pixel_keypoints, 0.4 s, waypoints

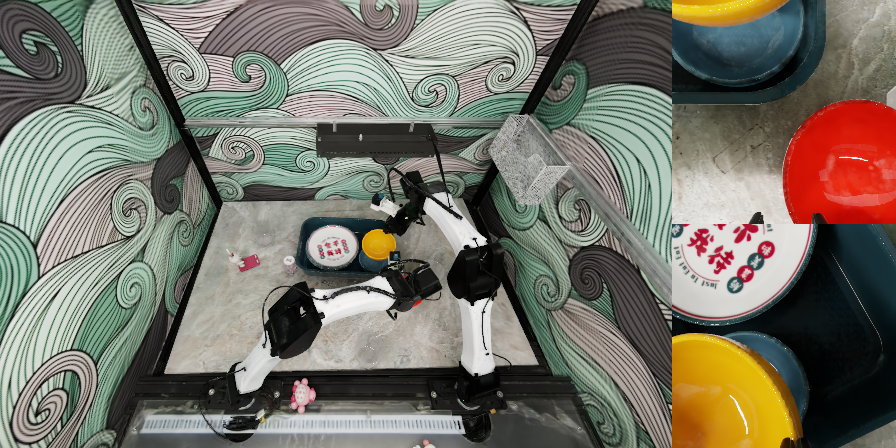R 175 22 938, -43 46 78, 53 -57 63, 3. L 175 201 846, 8 10 99, 100 -1 -8, 25. Camera 884, 0 -65 -76

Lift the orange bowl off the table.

R570492536547519529549516523 L561609552562599546546599545
